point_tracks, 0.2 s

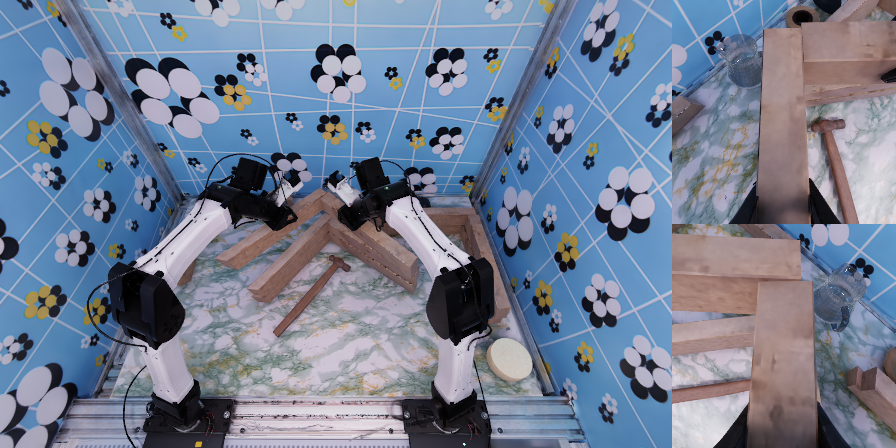R 29 -24 868, -40 14 90, 71 -58 40, 35. L -127 -24 861, 49 14 86, 68 55 -48, 30. Camera 882, -1 -64 -77
0: (367.5, 207.2, 0.760)
1: (339.4, 220.9, 0.857)
2: (353.1, 209.8, 0.879)
10: (259.7, 207.6, 0.758)
11: (295.7, 220.4, 0.849)
12: (284.6, 210.7, 0.873)

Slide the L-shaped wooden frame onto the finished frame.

0: (367.5, 207.2, 0.760)
1: (343.8, 217.3, 0.864)
2: (348.8, 213.3, 0.872)
10: (259.7, 207.6, 0.758)
11: (292.3, 217.4, 0.856)
12: (287.9, 213.6, 0.866)
